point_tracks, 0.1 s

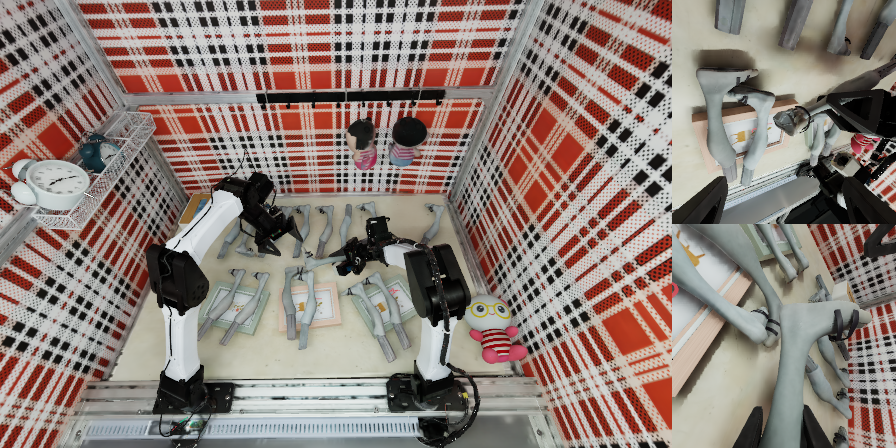R -5 115 930, -86 22 46, -34 -92 -19, 28. L -143 65 853, 54 63 56, 83 -51 -23, 79. Camera 876, -2 -64 -77
0: (367.8, 252.6, 0.875)
1: (336.8, 265.5, 0.934)
2: (331.9, 252.4, 0.925)
10: (261.0, 220.3, 0.786)
11: (301.8, 237.2, 0.842)
12: (275.7, 253.6, 0.864)

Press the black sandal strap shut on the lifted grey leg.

0: (367.9, 253.2, 0.867)
1: (334.6, 263.1, 0.920)
2: (331.9, 255.7, 0.913)
10: (263.0, 220.7, 0.791)
11: (304.4, 237.1, 0.841)
12: (278.8, 254.1, 0.867)
